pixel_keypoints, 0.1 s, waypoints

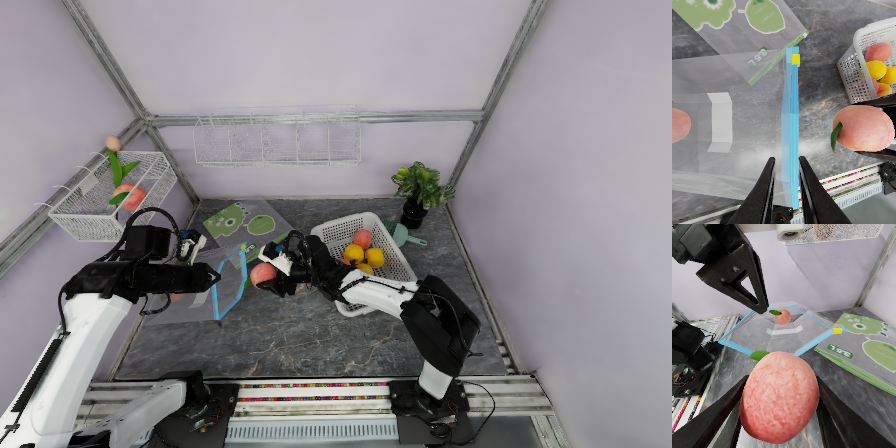R -196 141 667, -95 13 28, 11 -71 69, 66. L -326 142 631, 26 21 94, 96 -11 -24, 21. Camera 791, 0 -64 -77

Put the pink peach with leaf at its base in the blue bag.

R455566494409588484418550471 L335582499382580501371581498
